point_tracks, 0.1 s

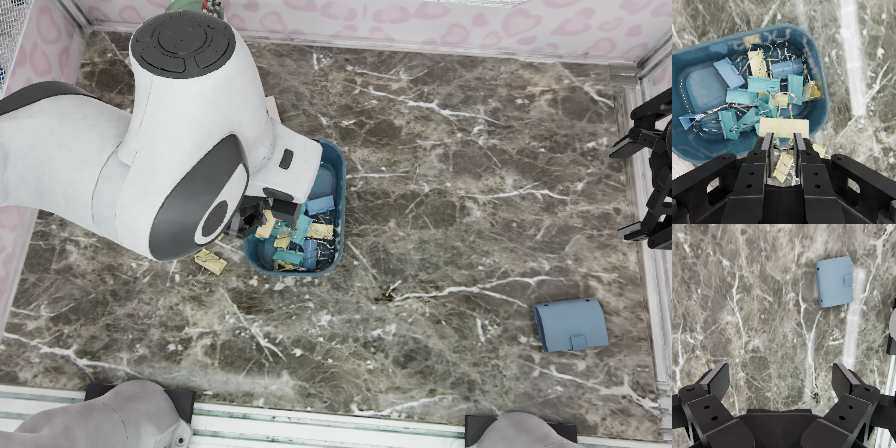R 316 -35 470, -1 27 96, -6 96 -27, 85. L -106 -20 603, -1 32 95, -28 91 -31, 17. Camera 754, 0 -28 -96
0: (720.7, 142.6, 0.354)
1: (619.4, 148.1, 0.484)
2: (630.7, 238.6, 0.456)
10: (243.8, 172.7, 0.489)
11: (256.0, 221.4, 0.597)
12: (264.8, 197.9, 0.608)

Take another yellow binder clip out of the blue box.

10: (242.6, 173.1, 0.488)
11: (256.7, 216.4, 0.599)
12: (261.4, 203.5, 0.605)
